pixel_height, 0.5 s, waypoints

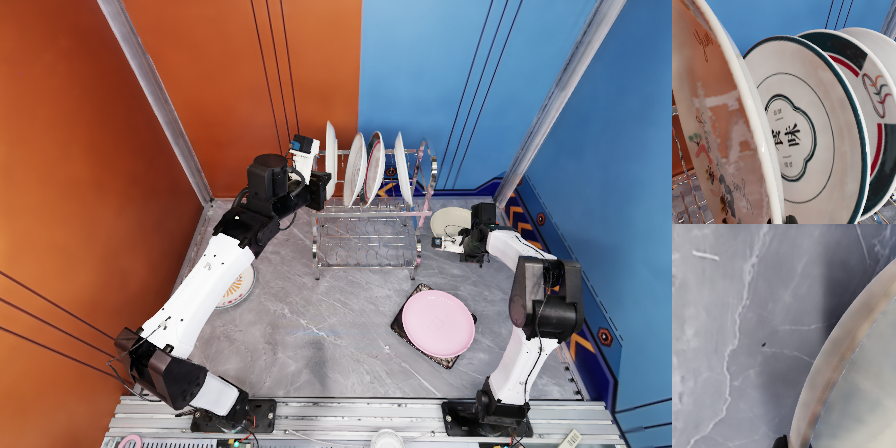R 394 820 569, 7 89 45, 12 -46 88, 4. L -33 465 528, 57 25 78, 82 -15 -55, 4. Camera 889, -2 77 64, 100 2 0

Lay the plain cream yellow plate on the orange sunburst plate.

R463250069501501499496 L327186396496500497523
